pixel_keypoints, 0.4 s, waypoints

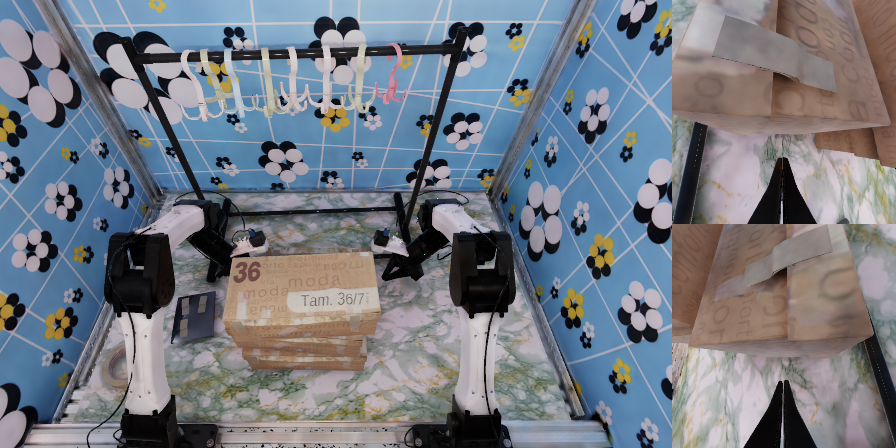R 135 137 932, -66 64 40, 1 -52 85, 0. L -216 139 937, 67 64 38, -1 52 -85, 0. Camera 879, -1 -64 -77

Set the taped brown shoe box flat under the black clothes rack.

R573537502539582503538575503 L394536499428581499430574499
